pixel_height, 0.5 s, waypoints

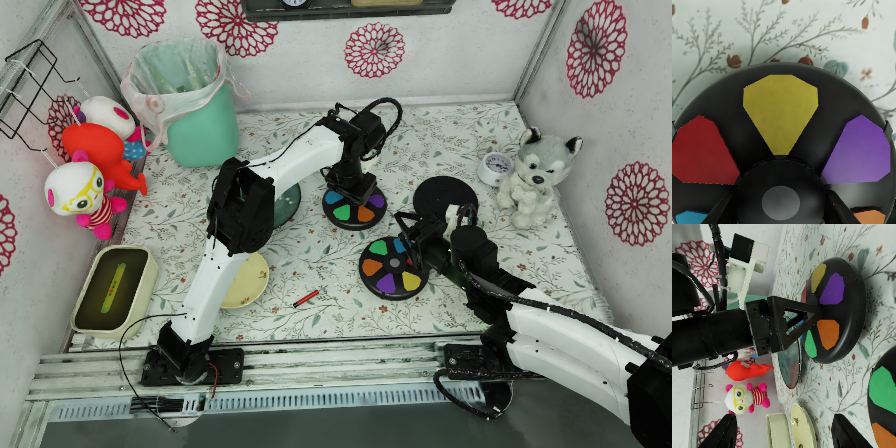R 121 687 438, -58 27 77, 22 96 -16, 55. L 26 769 582, 12 98 15, 82 -2 -57, 52. Camera 832, -2 84 55, 100 2 0

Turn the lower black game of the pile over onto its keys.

R403227145500500500500 L357184099507499496478
